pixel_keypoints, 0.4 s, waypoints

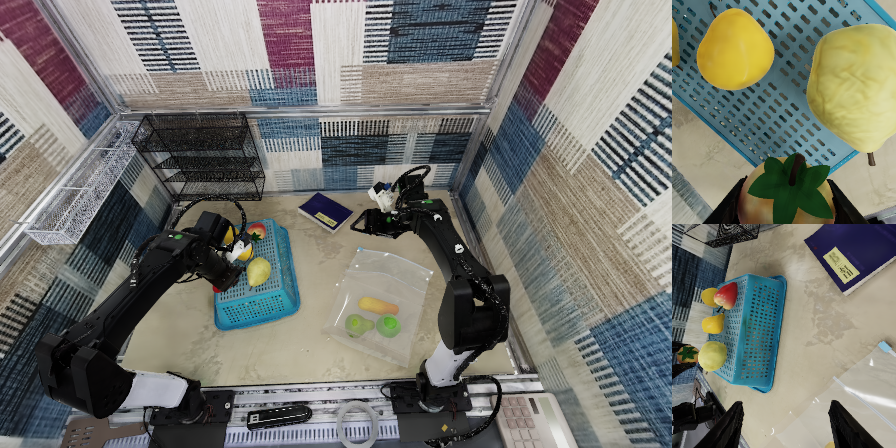R 74 12 835, -71 17 68, 70 14 70, 60. L -298 143 799, 0 41 91, 82 52 -24, 53. Camera 883, -2 -62 -79

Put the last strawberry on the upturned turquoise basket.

R561495500517503500534509500 L379563534403590532387571529
